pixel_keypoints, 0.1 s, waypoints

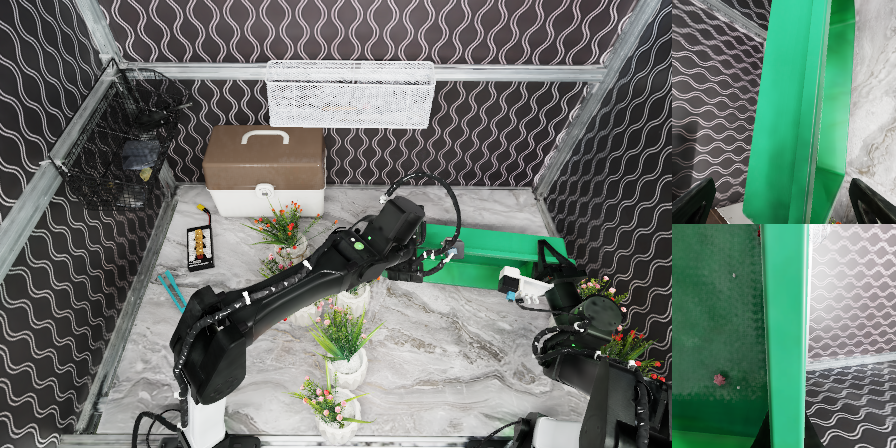R 426 48 810, -10 -86 49, 2 -50 -87, 11. L 168 33 806, 56 -10 82, 1 99 11, 99. Camera 894, 1 -63 -77

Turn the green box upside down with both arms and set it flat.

R727617499704536491707530502 L552521539576586498573501564
